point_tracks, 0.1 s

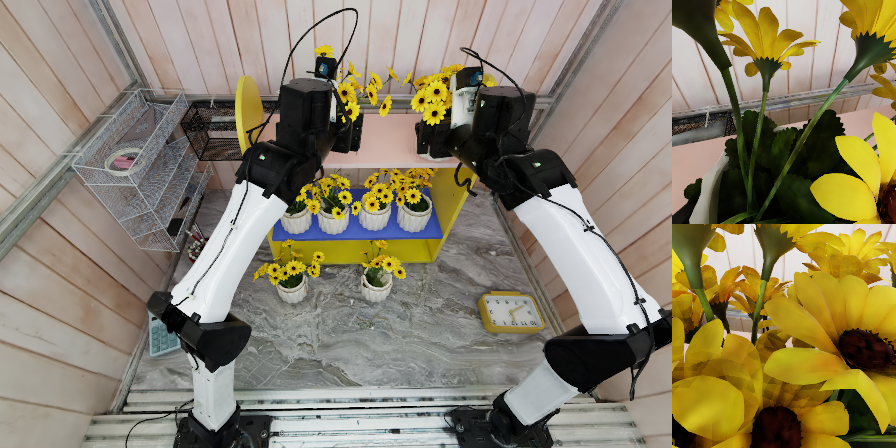R 216 -205 598, -14 -57 81, 99 -13 8, 90. L -5 -215 580, 23 -60 76, 97 19 -14, 88. Camera 802, 0 -64 -77
0: (470.2, 145.5, 0.501)
1: (414.6, 127.7, 0.594)
2: (465.6, 122.2, 0.603)
10: (316.8, 139.5, 0.489)
11: (359.9, 120.5, 0.573)
12: (307.7, 112.8, 0.588)

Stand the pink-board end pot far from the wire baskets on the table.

0: (489.8, 152.9, 0.454)
1: (437.8, 126.2, 0.543)
2: (472.4, 123.2, 0.549)
10: (309.5, 146.3, 0.462)
11: (345.4, 123.1, 0.548)
12: (311.3, 118.3, 0.558)
